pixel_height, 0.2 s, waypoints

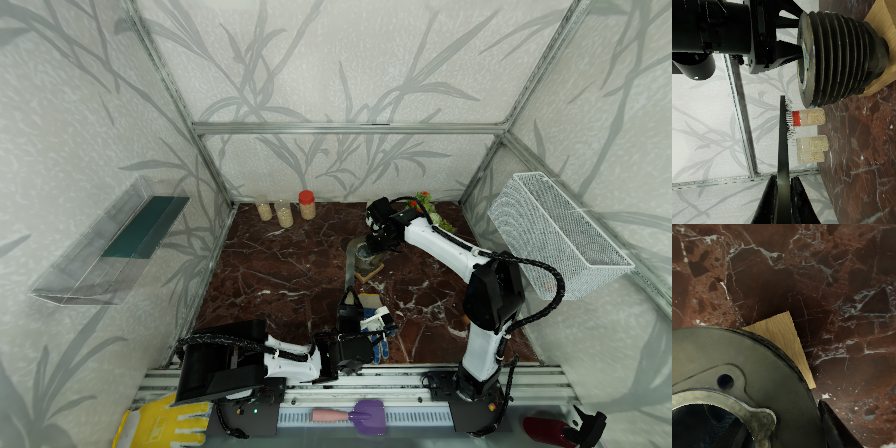R 143 672 446, -12 95 30, 95 2 32, 43. L 39 619 261, 5 5 100, -7 100 -5, 8. Camera 798, 0 77 64, 100 0 0

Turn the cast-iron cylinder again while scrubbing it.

R374248116499470498457 L350292178500500500492
